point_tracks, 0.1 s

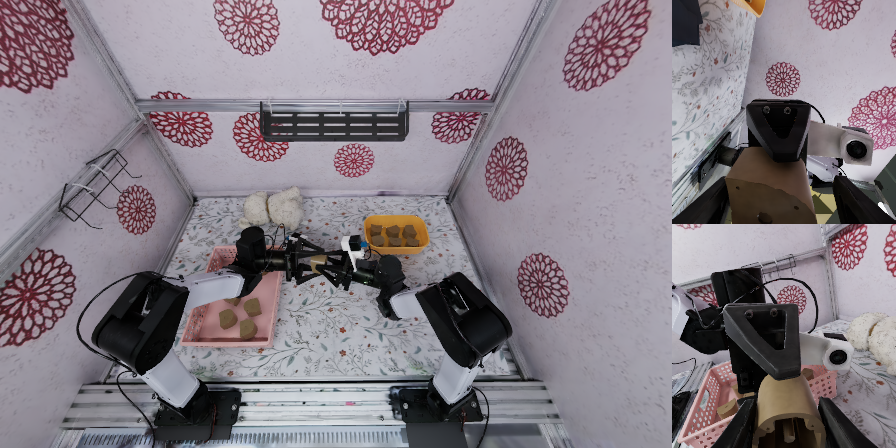R -35 106 702, -96 -26 12, 25 -55 80, 44. L -47 106 698, 100 5 6, 7 -82 -57, 71. Camera 799, 0 -64 -77
0: (365.2, 274.0, 0.688)
1: (320.1, 269.9, 0.676)
2: (326.6, 254.5, 0.727)
10: (275.3, 260.5, 0.691)
11: (319.5, 249.6, 0.672)
12: (318.4, 273.7, 0.724)

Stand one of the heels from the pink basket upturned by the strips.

0: (371.4, 276.7, 0.687)
1: (326.7, 273.4, 0.685)
2: (331.3, 261.5, 0.726)
10: (268.3, 259.1, 0.688)
11: (312.5, 248.0, 0.669)
12: (312.0, 272.6, 0.721)
